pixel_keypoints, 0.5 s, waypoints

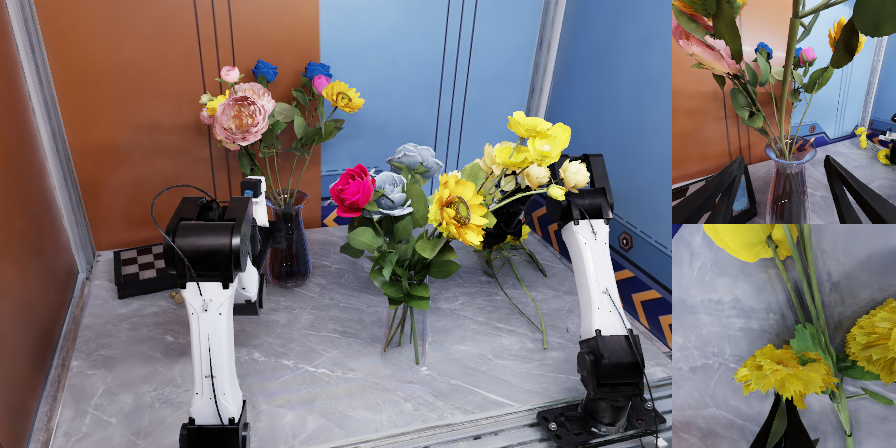R 376 54 1363, -21 69 70, 95 32 -3, 3. L -134 -39 1081, 15 -66 73, 99 6 -14, 85. Camera 721, 0 -88 -48

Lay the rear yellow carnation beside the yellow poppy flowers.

R669483500645532499651535499 L417531497459469494405464494
